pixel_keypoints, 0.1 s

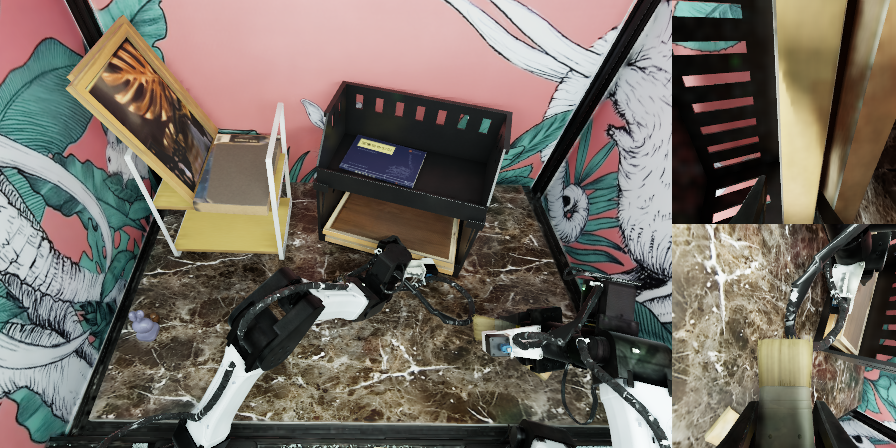R 317 196 720, -36 9 93, -3 -100 8, 37. L 144 50 974, 28 -49 82, -12 83 54, 26. Camera 880, 0 -63 -77

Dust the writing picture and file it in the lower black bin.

R730678500671667502671650498 L549565486555550495560520499
